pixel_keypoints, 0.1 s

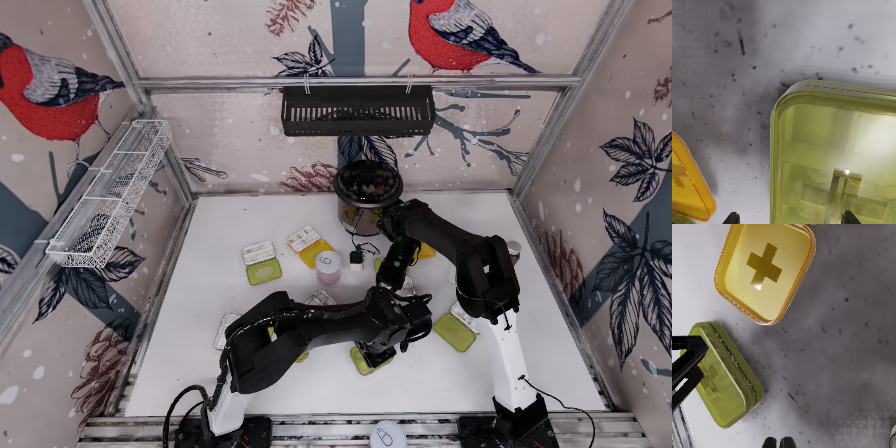R 115 190 886, -34 90 28, 25 -20 95, 1. L 70 296 837, -14 46 87, 50 80 -34, 45. Camera 872, -1 -65 -76

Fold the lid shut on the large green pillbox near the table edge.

R565550481546615475546612468 L539665526537701514525670518
